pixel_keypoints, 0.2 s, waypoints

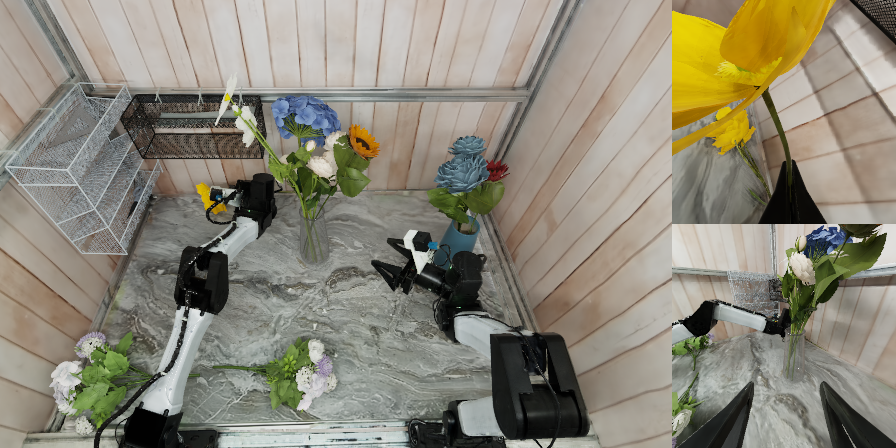R 110 67 817, -83 -43 36, 56 -63 54, 70. L -320 -112 1117, -69 -42 60, 31 -91 -28, 1. Camera 901, 0 -63 -77

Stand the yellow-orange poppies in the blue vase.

R597581500537565498558522502 L420472505399449507398454504
